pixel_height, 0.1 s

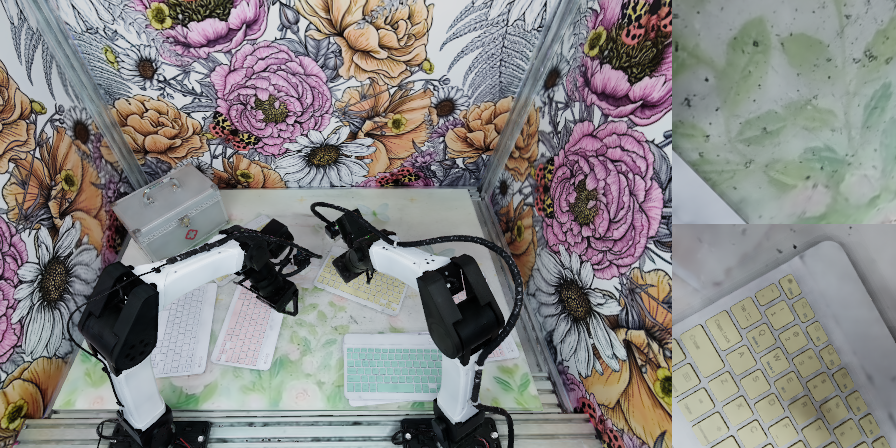R 30 807 537, -20 90 40, 81 -8 59, 39. L -118 788 407, 33 94 -13, 72 -34 -60, 41. Camera 877, 0 76 65, 100 0 0

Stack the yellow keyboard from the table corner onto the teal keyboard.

R361273063483524509501 L296295083506489495499
